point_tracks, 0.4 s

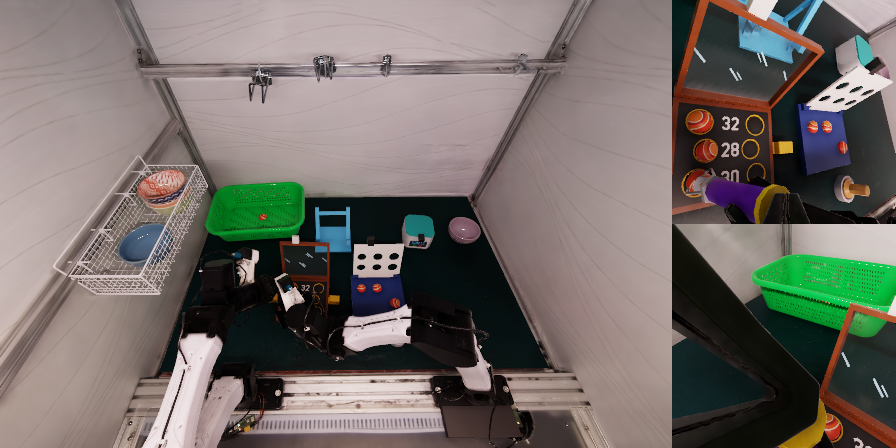R -153 192 775, -58 -43 69, 81 -44 39, 21. L -160 163 742, 55 -11 83, 77 -34 -55, 0. Camera 874, -1 -65 -76
0: (303.0, 319.7, 0.692)
1: (276.0, 295.1, 0.767)
2: (288.6, 287.5, 0.783)
10: (240.8, 298.4, 0.642)
11: (279.9, 282.9, 0.737)
12: (275.2, 284.5, 0.747)

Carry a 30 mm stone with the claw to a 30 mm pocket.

0: (302.9, 323.7, 0.712)
1: (279.9, 297.7, 0.792)
2: (285.9, 294.0, 0.800)
10: (240.9, 300.6, 0.651)
11: (279.5, 284.9, 0.746)
12: (274.8, 286.5, 0.757)
